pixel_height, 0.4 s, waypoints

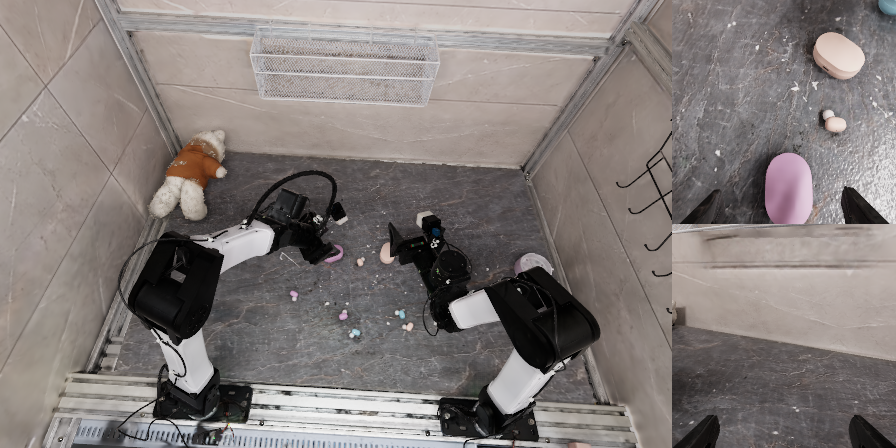R 196 719 478, -31 3 95, 95 3 31, 80. L 5 790 467, 65 71 28, 41 -2 -91, 70. Camera 869, 2 83 55, 100 -3 0

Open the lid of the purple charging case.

R407224151500500500499 L330252032502502500499
